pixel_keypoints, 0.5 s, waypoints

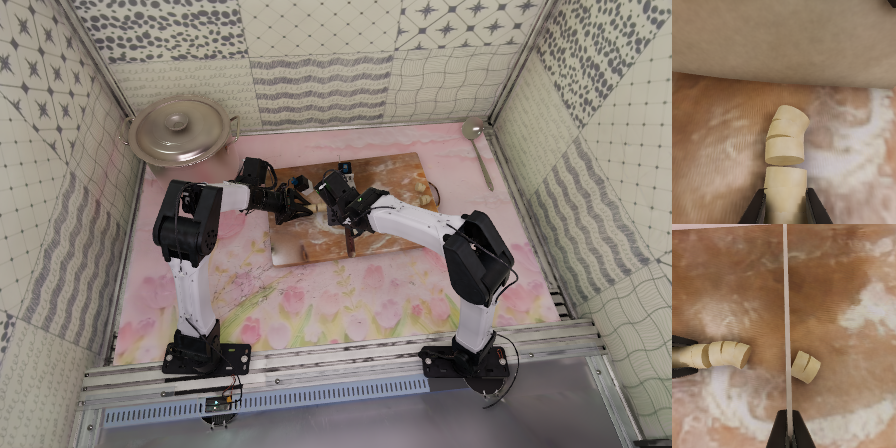R 25 -42 999, -5 -13 99, 100 -8 4, 3. L -82 -43 1079, 82 15 55, 17 85 -50, 23. Camera 944, 2 -51 -86

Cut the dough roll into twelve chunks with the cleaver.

R499482501498474501504474500 L432465499472484501470468497
